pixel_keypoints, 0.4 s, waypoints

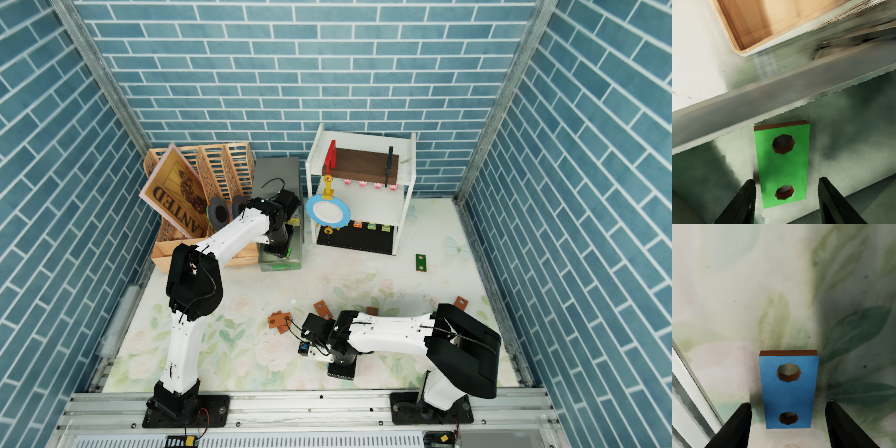R 18 378 821, -1 63 78, 16 -76 62, 54. L -173 81 983, -2 45 89, 21 -87 45, 45. Camera 894, 1 -64 -77

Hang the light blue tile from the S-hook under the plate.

R506688508504733503508685509 L441514500450526498444549502
